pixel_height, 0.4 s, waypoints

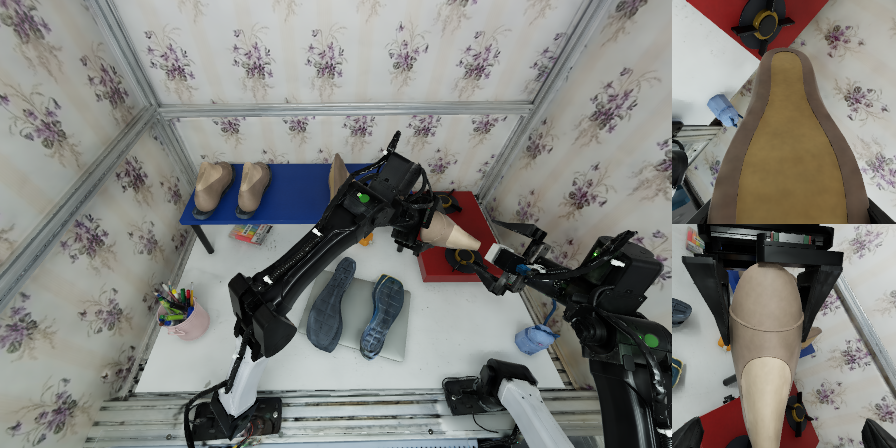R 303 436 315, -56 26 79, 39 -75 53, 94. L 223 463 381, 80 57 17, 31 -65 69, 75. Camera 789, 1 76 65, 100 -1 0

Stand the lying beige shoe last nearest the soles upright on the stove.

R486245352500500500501 L436224336503500496458
